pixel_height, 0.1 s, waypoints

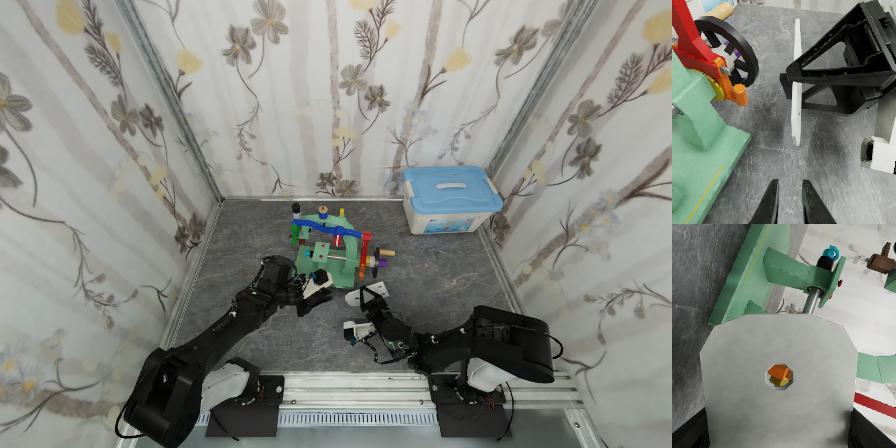R 96 790 355, -38 21 90, -35 -94 7, 83. L -27 754 344, 84 50 20, 23 0 -97, 17. Camera 897, 0 78 63, 100 0 0

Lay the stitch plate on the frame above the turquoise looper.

R358289144515491510486 L328292151503502498499
